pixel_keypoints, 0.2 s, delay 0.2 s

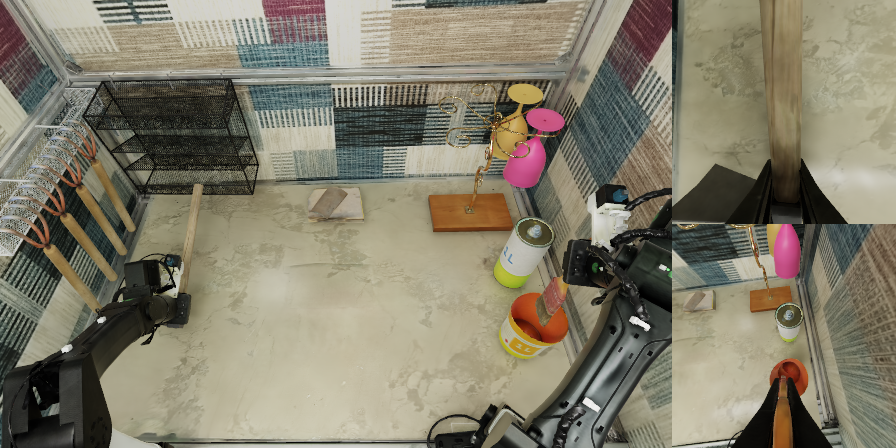R 395 53 654, 10 -8 99, 99 10 -9, 10. L -376 194 949, -5 14 99, 100 7 4, 23. Camera 906, -5 -60 -80

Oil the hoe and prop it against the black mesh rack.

R787569464743539467757543466 L324625500348619500339618501
